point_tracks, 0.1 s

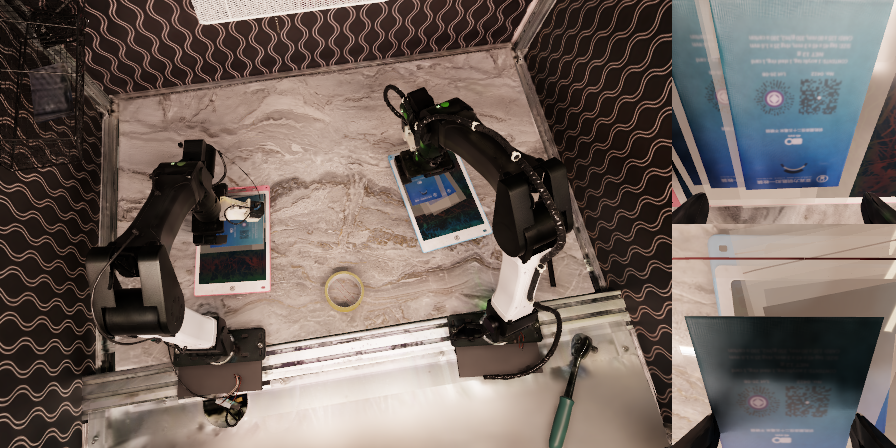R 199 -116 943, 2 31 95, 96 -28 7, 76. L -274 -1 911, -5 33 94, 8 94 -33, 91. Camera 918, -2 -31 -95
0: (429.2, 151.4, 0.829)
1: (400.1, 181.0, 0.939)
2: (437.6, 170.1, 0.946)
10: (204.0, 203.7, 0.798)
11: (217.3, 246.5, 0.893)
12: (218.3, 201.3, 0.929)

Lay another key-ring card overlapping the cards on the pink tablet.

0: (414.3, 154.2, 0.822)
1: (386.6, 181.0, 0.935)
2: (424.9, 176.6, 0.937)
10: (202.2, 202.3, 0.782)
11: (220.8, 245.0, 0.879)
12: (215.7, 199.4, 0.913)
